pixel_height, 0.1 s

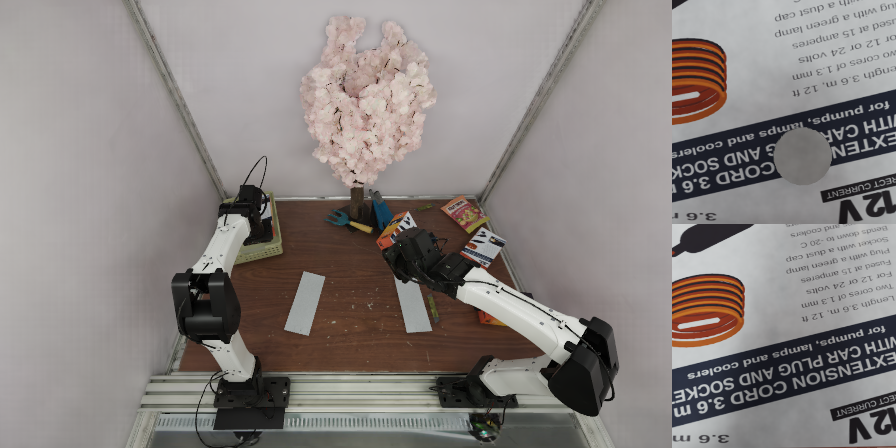R 142 673 433, -28 70 66, 52 69 -50, 39. L -269 717 539, -12 91 39, 97 3 22, 39. Camera 887, -2 77 64, 100 2 0

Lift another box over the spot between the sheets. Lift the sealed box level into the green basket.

R387256214501498501497 L255228167504500497498
